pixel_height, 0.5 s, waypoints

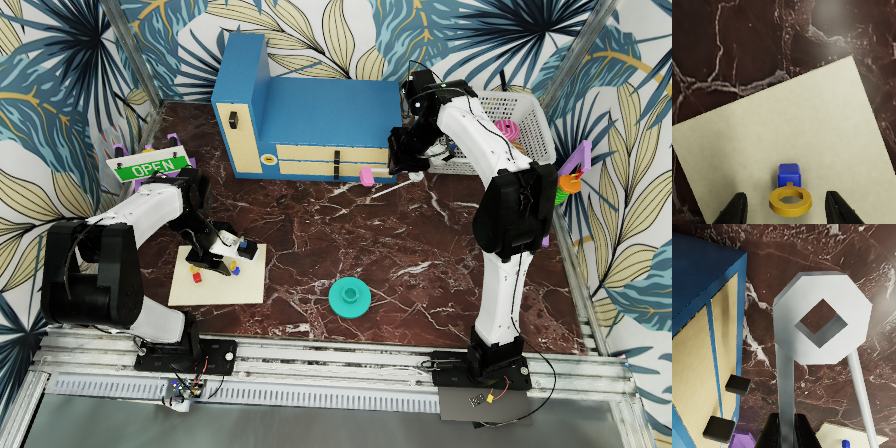R 147 698 572, -30 95 10, 20 17 -97, 7. L -218 796 378, 36 93 -11, -31 0 -95, 43. Camera 848, 2 86 52, 100 -2 0

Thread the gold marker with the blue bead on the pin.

R393169151500500500493 L231264046499499501501
